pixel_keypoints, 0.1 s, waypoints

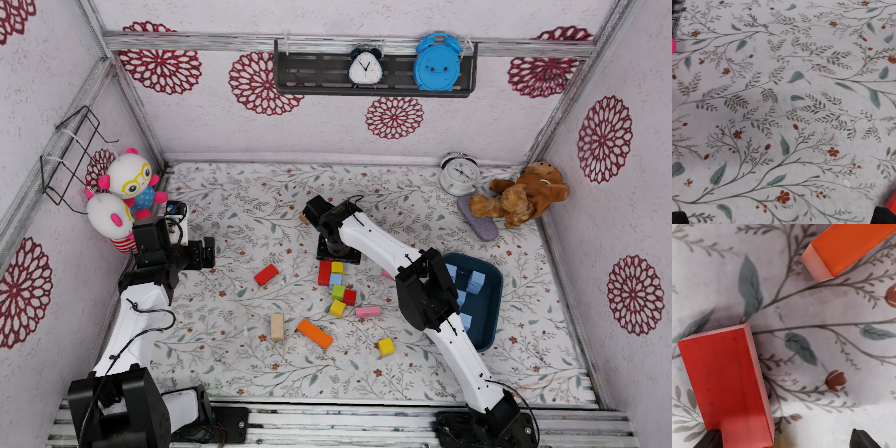R 12 86 1100, 6 37 93, 99 11 -11, 64. L -333 45 953, 2 -25 97, 100 2 -1, 89. Camera 981, 1 -57 -82

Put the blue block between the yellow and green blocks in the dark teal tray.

R501535486486552488520559489 L336556500382531500333528501
